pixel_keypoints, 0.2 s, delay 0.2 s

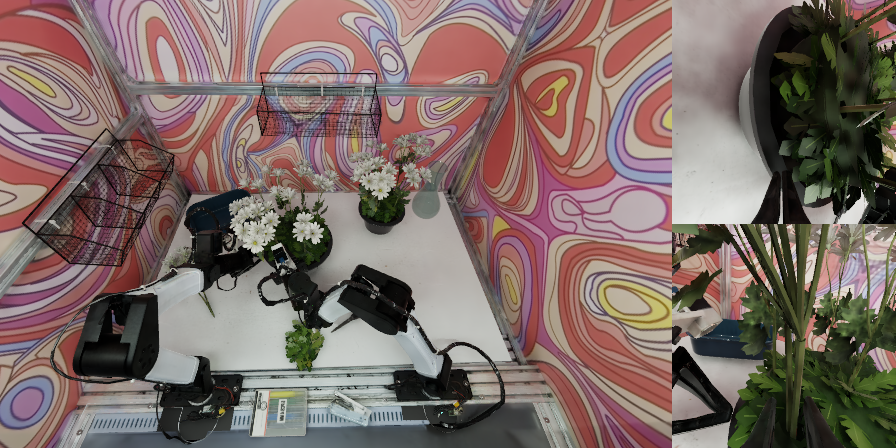R -170 81 859, -43 -73 53, 90 -41 16, 17. L -243 107 898, 56 -6 82, 71 -48 -52, 4. Camera 857, 1 -64 -77

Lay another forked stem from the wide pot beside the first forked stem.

R459586502440541503450535501 L394555499429543498427546493
